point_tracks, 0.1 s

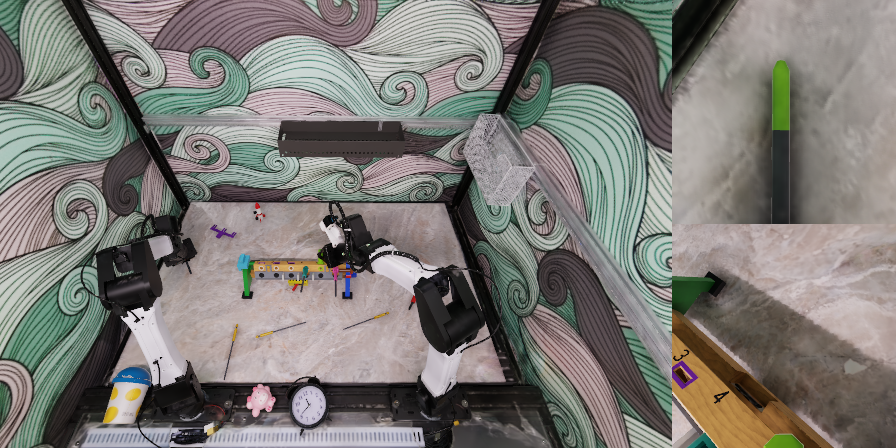R -43 96 912, -66 14 74, 71 -20 67, 13. L -554 116 1057, -28 24 93, 84 -41 36, 33. Camera 896, 1 -65 -76
0: (348.5, 252.0, 0.823)
1: (318.3, 256.0, 0.901)
2: (326.1, 253.1, 0.923)
10: (176.2, 250.6, 0.945)
11: (191.2, 252.6, 1.066)
12: (176.2, 259.2, 1.047)

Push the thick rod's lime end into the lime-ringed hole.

0: (348.5, 252.0, 0.823)
1: (319.9, 255.4, 0.905)
2: (324.6, 253.7, 0.918)
10: (176.2, 250.6, 0.945)
11: (190.5, 252.9, 1.065)
12: (176.9, 258.8, 1.048)
